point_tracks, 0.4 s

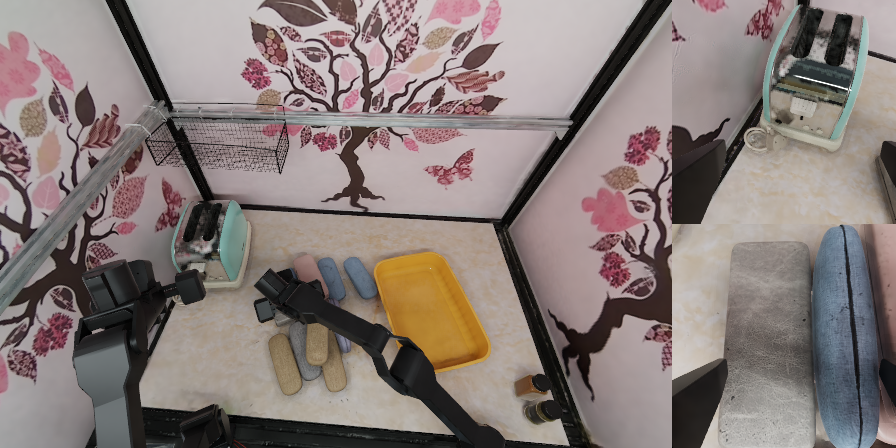R -141 220 876, -22 14 96, 93 -28 26, 86. L -373 131 634, -27 -18 95, 94 -26 22, 86. Camera 885, 0 -64 -77
0: (291.8, 302.9, 0.760)
1: (271.0, 304.2, 0.862)
2: (305.5, 292.1, 0.889)
10: (142.6, 310.4, 0.520)
11: (188.1, 277.5, 0.646)
12: (135.4, 292.6, 0.623)

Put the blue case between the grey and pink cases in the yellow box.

0: (295.1, 301.0, 0.766)
1: (275.3, 303.5, 0.870)
2: (309.4, 291.3, 0.895)
10: (142.6, 310.4, 0.521)
11: (188.2, 277.5, 0.646)
12: (135.5, 292.7, 0.623)
